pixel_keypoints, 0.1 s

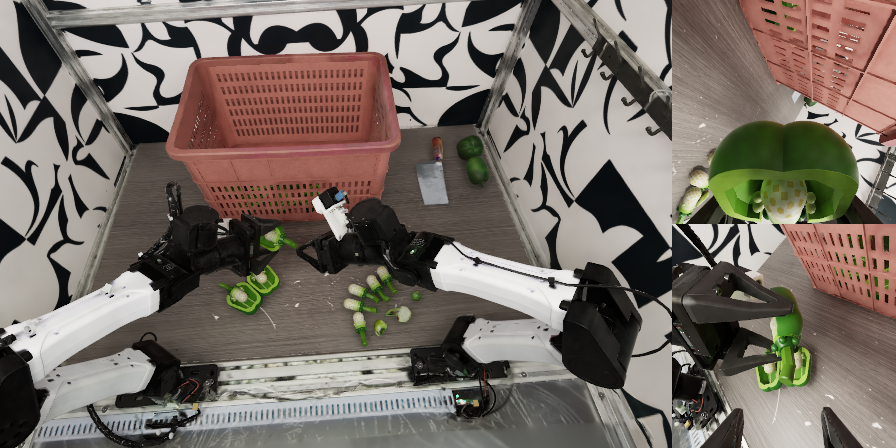R -50 46 746, -80 1 59, 57 -30 77, 51. L -135 30 791, 68 -21 70, 15 -90 -41, 66. Camera 841, -2 -57 -82

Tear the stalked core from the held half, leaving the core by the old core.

R525537500463545496487524503 L387543500439496501436545498
